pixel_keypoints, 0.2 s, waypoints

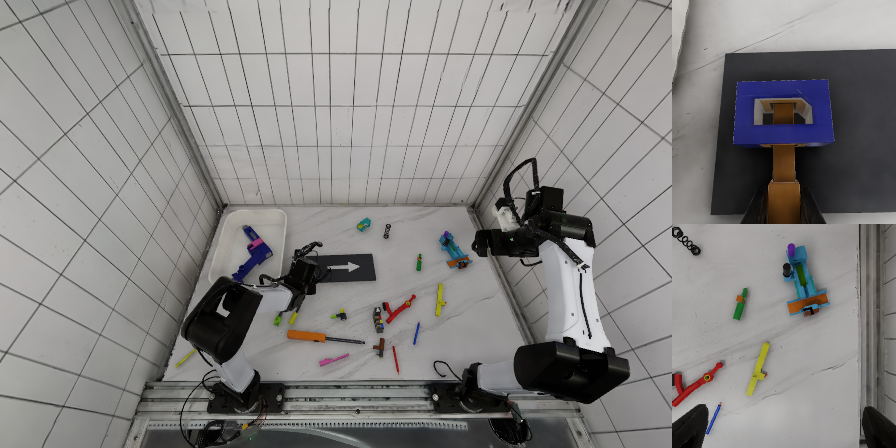R 426 62 740, -1 22 98, 100 1 1, 93. L -119 197 969, -2 -2 100, 100 -2 2, 16. Camera 893, 0 -65 -76

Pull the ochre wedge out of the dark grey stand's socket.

R686524500 L463596498470583498464583499
